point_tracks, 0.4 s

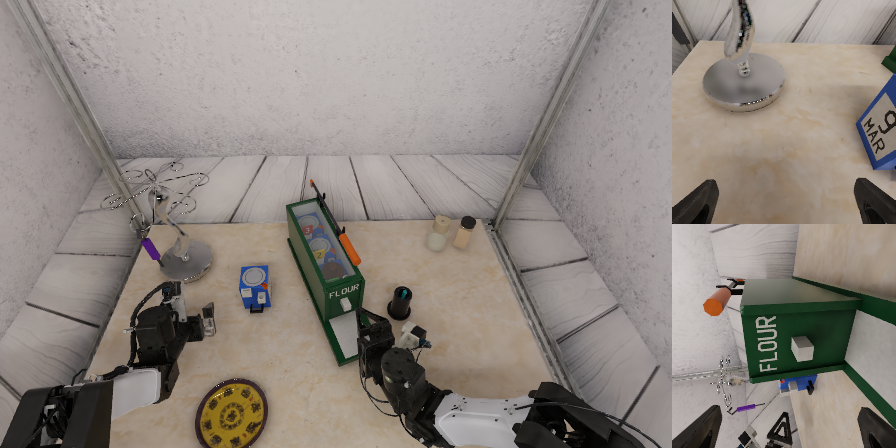R 57 230 795, -38 -49 78, 6 83 55, 94. L -355 206 873, -7 -34 94, 100 -6 5, 94. Camera 863, 2 -69 -72
0: (388.6, 372.0, 0.701)
1: (361.2, 309.9, 0.763)
2: (362.0, 344.6, 0.826)
10: (172.7, 340.4, 0.760)
11: (214.0, 307.1, 0.876)
12: (166.4, 310.4, 0.870)

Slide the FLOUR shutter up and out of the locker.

0: (385.4, 368.0, 0.713)
1: (358.7, 312.6, 0.781)
2: (358.6, 333.8, 0.825)
